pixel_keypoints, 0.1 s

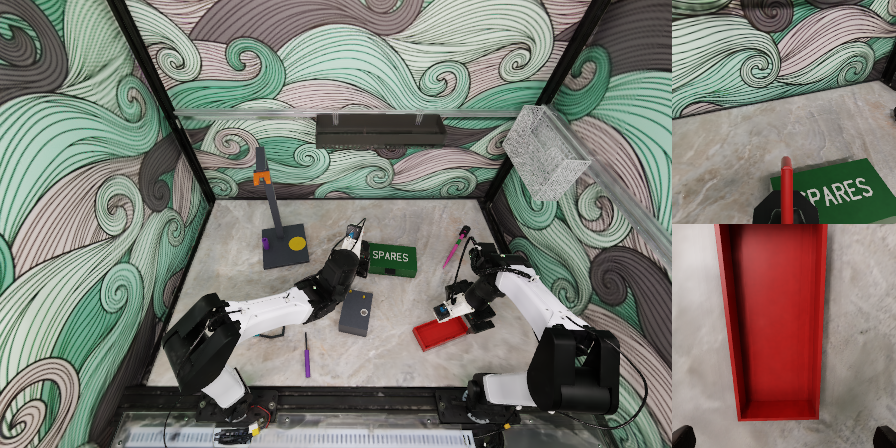R 346 255 819, -13 66 74, -32 -73 60, 93. L 66 55 812, 37 -54 75, 93 25 -28, 5. Camera 879, 0 -64 -77

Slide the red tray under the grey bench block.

R644609499635668498612613499 L498572539510532549504531543
